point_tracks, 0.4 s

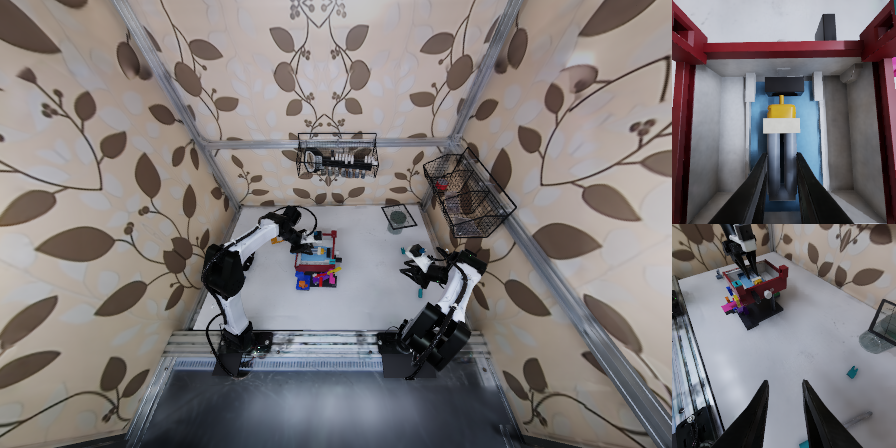R 258 161 745, -65 -2 76, 61 -61 50, 34. L -114 116 898, 53 55 65, -4 78 -63, 28. Camera 896, -2 -64 -77
0: (439.2, 274.3, 0.653)
1: (402.3, 272.8, 0.731)
2: (408.7, 262.3, 0.758)
10: (292.4, 236.4, 0.820)
11: (309.8, 254.7, 0.883)
12: (311.1, 245.5, 0.913)

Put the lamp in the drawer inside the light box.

0: (439.1, 274.3, 0.653)
1: (402.2, 272.9, 0.731)
2: (408.6, 262.3, 0.758)
10: (293.1, 237.2, 0.826)
11: (310.5, 253.1, 0.896)
12: (311.1, 249.3, 0.908)
